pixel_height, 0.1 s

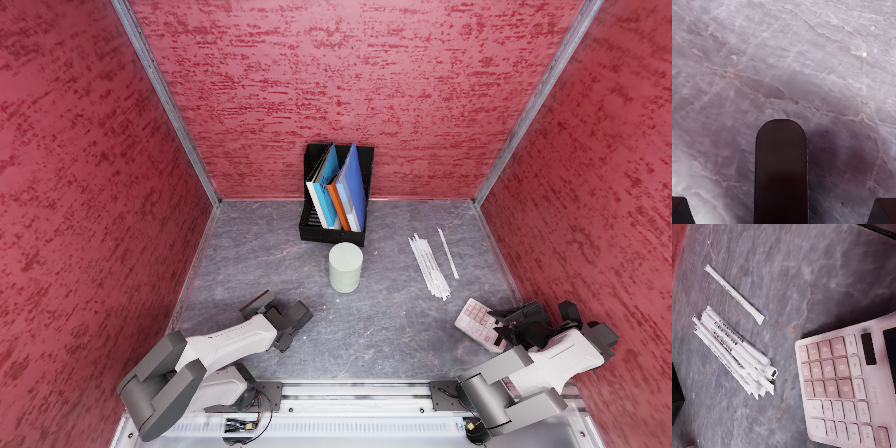R 448 756 266, -12 67 73, 43 70 -57, 52. L -198 867 278, -47 72 50, 74 1 68, 31. Camera 880, 0 77 63, 100 -1 0

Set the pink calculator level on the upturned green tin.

R492331110492507507502 L271330014500500500469
